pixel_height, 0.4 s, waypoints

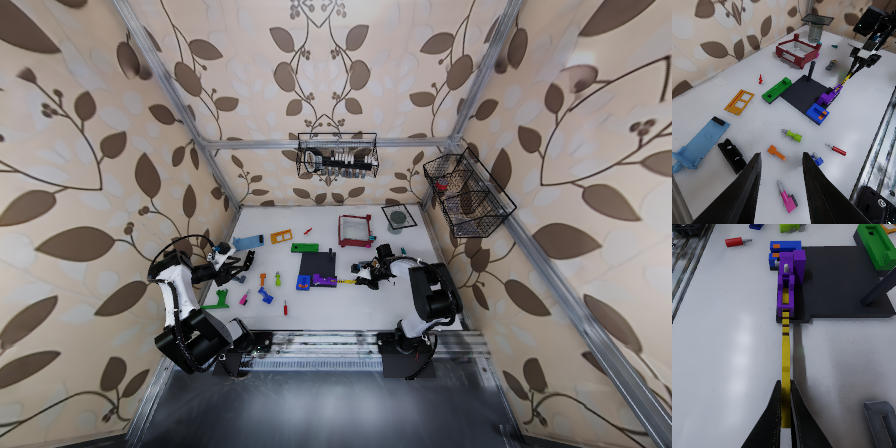R 77 858 374, -72 70 1, 4 2 100, 8. L -378 672 365, 61 57 56, 67 1 -74, 41. Camera 896, -2 77 64, 100 2 0

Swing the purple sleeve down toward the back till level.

R355281040502500500492 L240265225500500500501
